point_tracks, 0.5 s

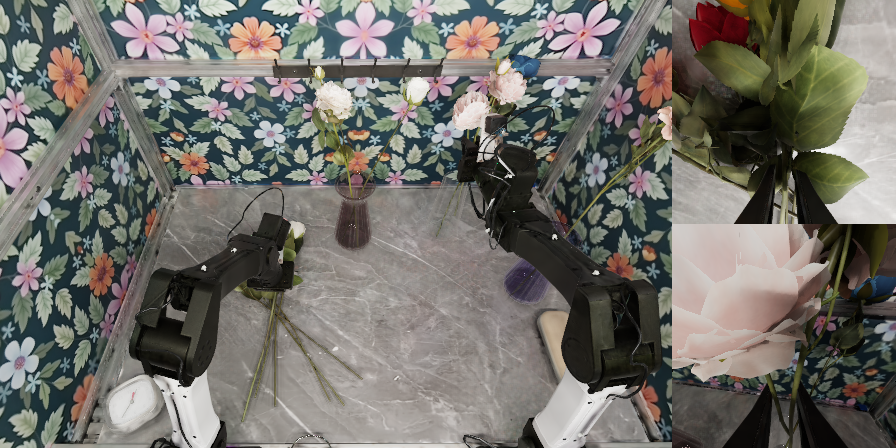R 294 -179 862, -12 -76 64, 99 -12 5, 24. L -146 147 976, 3 39 92, 100 3 -5, 19. Camera 886, 0 -63 -77
0: (491.7, 179.7, 0.785)
1: (461.2, 142.8, 0.861)
2: (480.7, 140.6, 0.863)
10: (267.7, 269.9, 0.866)
11: (284.7, 284.0, 0.975)
12: (269.1, 283.3, 0.977)

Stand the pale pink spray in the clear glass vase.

0: (482.4, 189.0, 0.828)
1: (454.7, 155.2, 0.908)
2: (470.0, 153.5, 0.911)
10: (267.8, 270.7, 0.867)
11: (284.5, 283.6, 0.978)
12: (269.1, 283.1, 0.979)
